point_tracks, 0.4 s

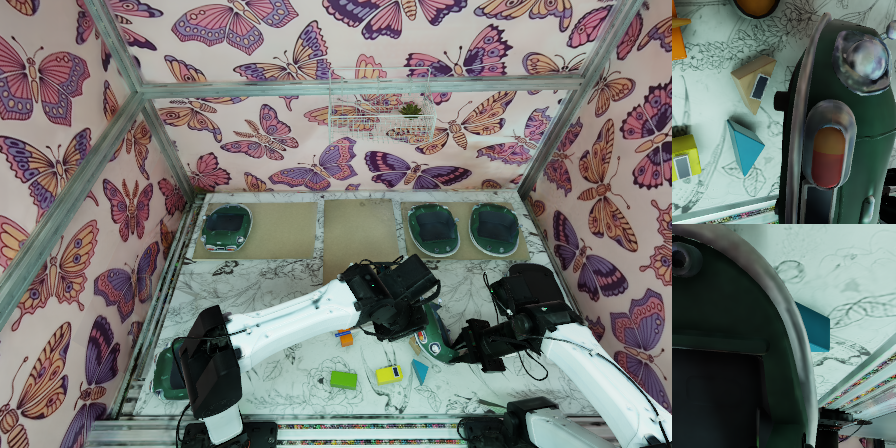R 255 286 758, -58 50 64, 12 83 -55, 19. L 157 216 731, 46 47 75, 87 -42 -27, 32. Camera 883, -2 -63 -77
0: (502.3, 339.6, 0.681)
1: (450.7, 346.5, 0.768)
2: (456.0, 364.9, 0.747)
10: (391.4, 311.0, 0.640)
11: (422.4, 322.7, 0.724)
12: (399.6, 331.2, 0.738)

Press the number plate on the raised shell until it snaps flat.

0: (502.4, 339.7, 0.681)
1: (451.8, 351.0, 0.762)
2: (454.6, 360.5, 0.751)
10: (387.1, 302.5, 0.628)
11: (420.1, 316.9, 0.709)
12: (396.7, 325.5, 0.723)
